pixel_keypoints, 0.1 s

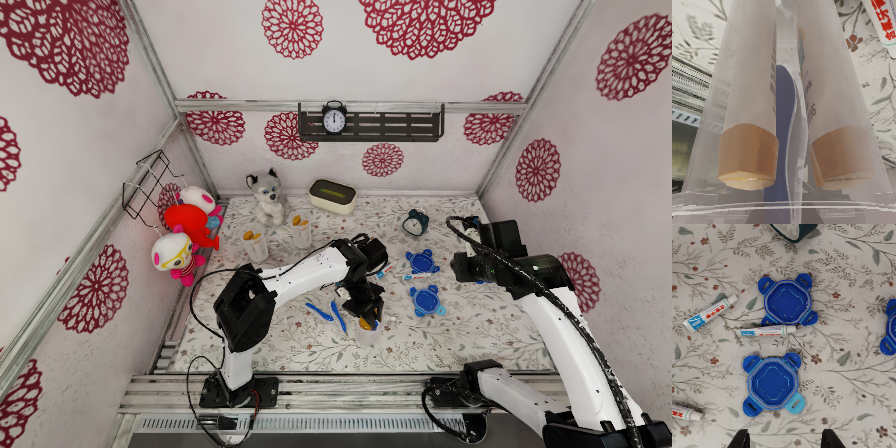R 320 104 716, -5 8 100, 100 -6 5, 32. L 102 258 742, 40 84 38, 72 -54 44, 17. Camera 879, 0 -64 -77

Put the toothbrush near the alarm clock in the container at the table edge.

R651565500613561500634559500 L522594505541639503534649508
